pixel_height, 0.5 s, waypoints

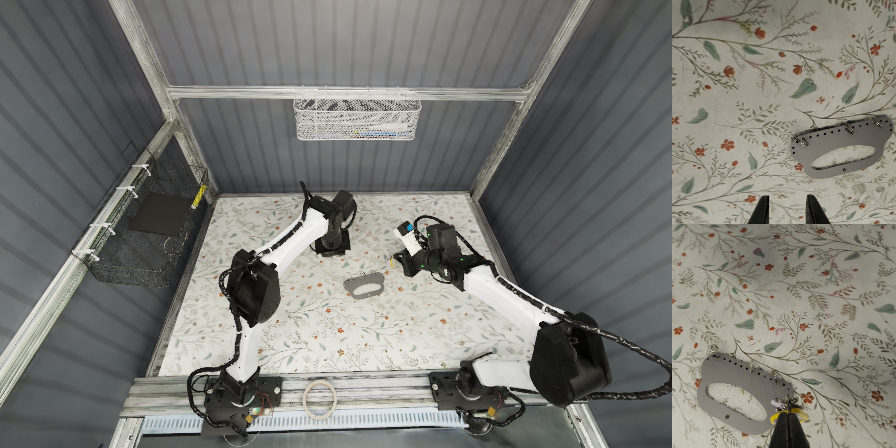R 197 725 458, -53 66 53, 76 10 64, 1. L 5 737 473, 12 99 12, 99 -13 8, 22. Camera 876, 1 78 63, 100 -1 0

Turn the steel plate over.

R424257161502486470499 L354259109496484503501
